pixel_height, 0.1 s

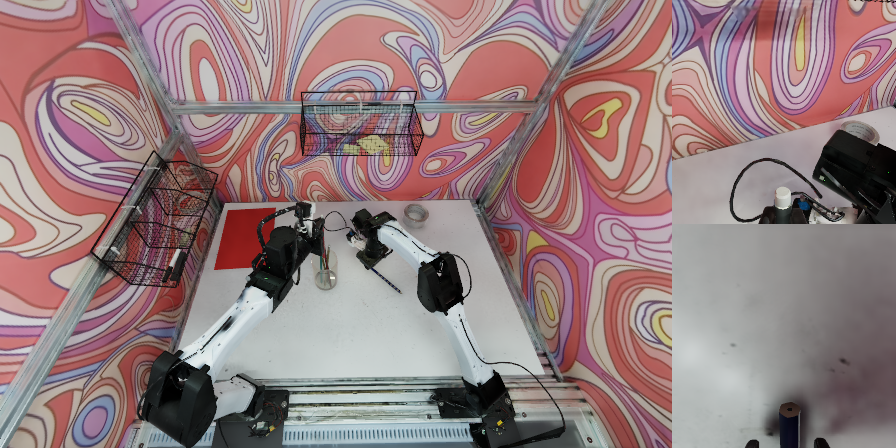R 117 882 512, -3 100 1, 72 1 69, 25. L -48 600 485, 44 16 88, 90 -10 -43, 6. Camera 904, -1 78 62, 100 1 0

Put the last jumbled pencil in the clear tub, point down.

R369264018502500501501 L322231268501500499494
